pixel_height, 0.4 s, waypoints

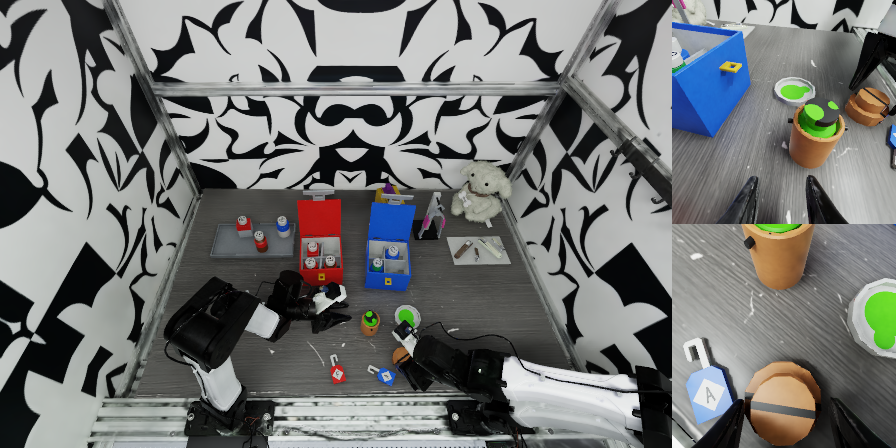R 194 858 256, -36 83 42, 74 -1 67, 60. L 35 838 372, 92 36 13, 15 -5 -99, 32. Camera 892, 1 78 63, 100 -1 0

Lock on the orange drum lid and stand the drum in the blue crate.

R406357037500498502490 L345312054500500500499
